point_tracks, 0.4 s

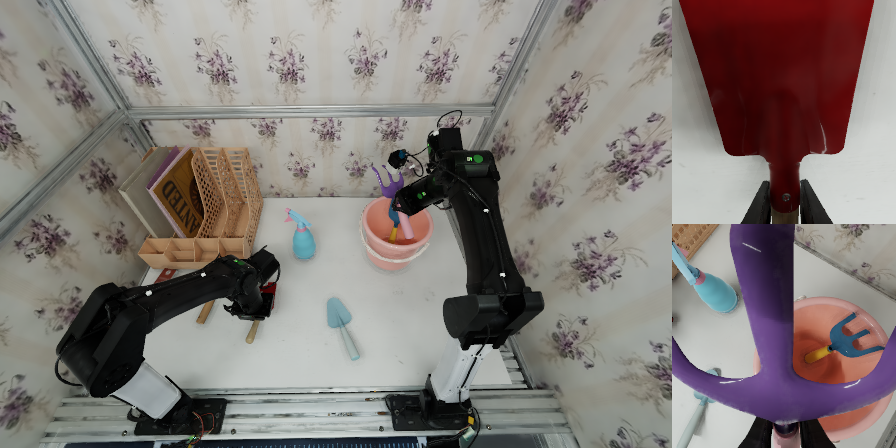R 163 -50 684, -35 20 91, 81 -43 41, 17. L -224 269 767, -1 67 75, 100 4 -2, 18. Camera 795, 0 -65 -76
0: (430.4, 190.0, 0.574)
1: (393.7, 207.6, 0.676)
2: (403.8, 201.9, 0.691)
10: (249.1, 297.8, 0.678)
11: (265.3, 317.0, 0.767)
12: (252.2, 316.4, 0.768)

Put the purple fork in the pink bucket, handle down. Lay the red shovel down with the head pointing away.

0: (433.5, 178.4, 0.601)
1: (394.8, 189.4, 0.701)
2: (399.5, 186.0, 0.710)
10: (248.9, 299.1, 0.685)
11: (262.7, 316.5, 0.777)
12: (255.9, 316.6, 0.776)
